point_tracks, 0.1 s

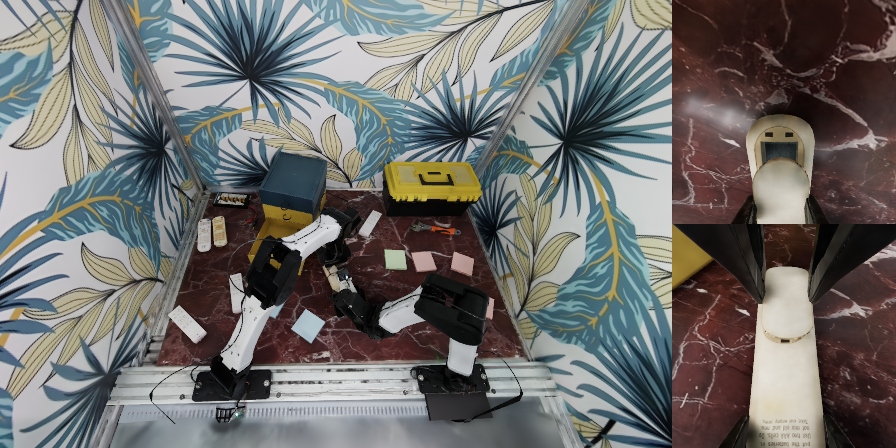R 16 224 944, -34 -25 91, 92 -29 27, 44. L -14 142 959, -7 62 78, 92 -27 29, 28. Camera 901, 5 -60 -80
0: (355.1, 309.2, 0.835)
1: (332.0, 294.0, 0.935)
2: (349.2, 287.2, 0.952)
10: (334.2, 245.7, 0.865)
11: (338.4, 263.2, 0.966)
12: (325.6, 267.5, 0.952)

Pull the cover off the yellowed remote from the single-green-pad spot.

0: (355.1, 309.2, 0.835)
1: (337.9, 291.6, 0.941)
2: (343.4, 289.5, 0.946)
10: (333.7, 244.2, 0.860)
11: (337.4, 261.5, 0.961)
12: (326.3, 265.5, 0.950)
